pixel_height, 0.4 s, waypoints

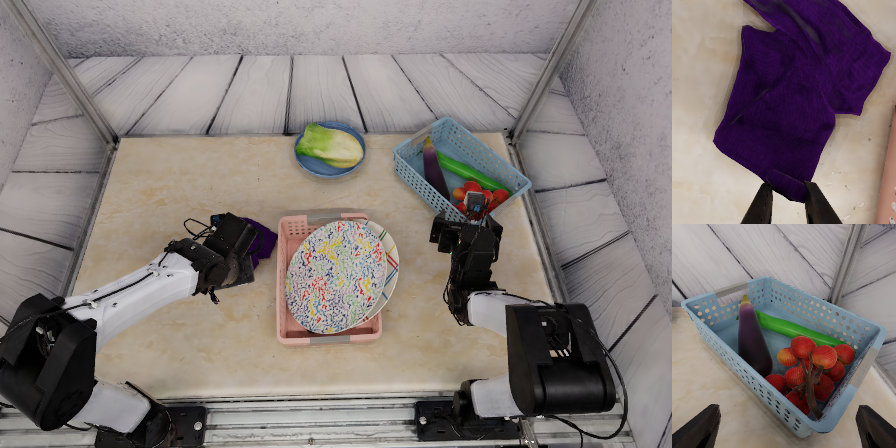R 287 770 482, 21 30 93, 98 -7 -20, 87. L -218 829 378, -5 92 39, 98 -3 20, 19. Camera 901, 0 86 52, 100 -1 0

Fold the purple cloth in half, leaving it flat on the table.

L233237132472487494481
